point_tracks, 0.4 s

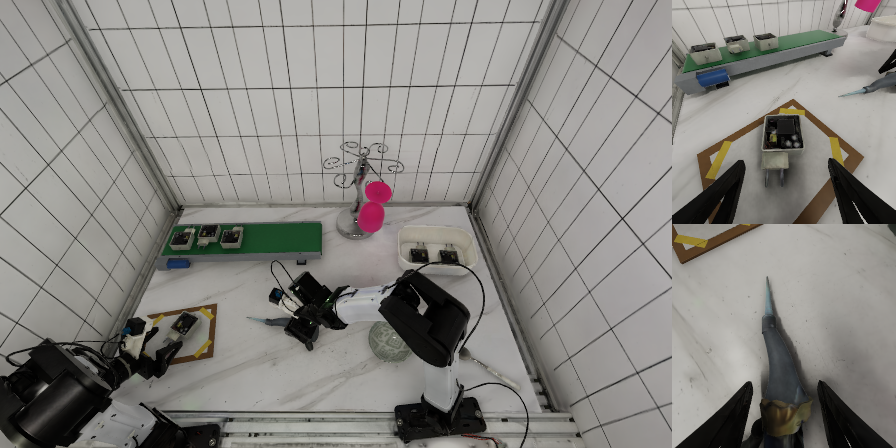R -116 273 877, -53 41 75, 36 -69 63, 66. L -450 303 825, 43 -29 86, 89 32 -34, 86. Camera 860, -2 -67 -74
0: (315.1, 313.1, 0.787)
1: (287.6, 335.4, 0.850)
2: (301.4, 308.1, 0.904)
10: (119.0, 370.3, 0.722)
11: (180.0, 348.0, 0.807)
12: (151.6, 330.4, 0.843)

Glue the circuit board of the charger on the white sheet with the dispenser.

0: (316.7, 314.5, 0.790)
1: (292.7, 330.2, 0.866)
2: (300.9, 314.5, 0.897)
10: (116.8, 369.6, 0.720)
11: (178.1, 348.3, 0.808)
12: (149.0, 330.6, 0.843)
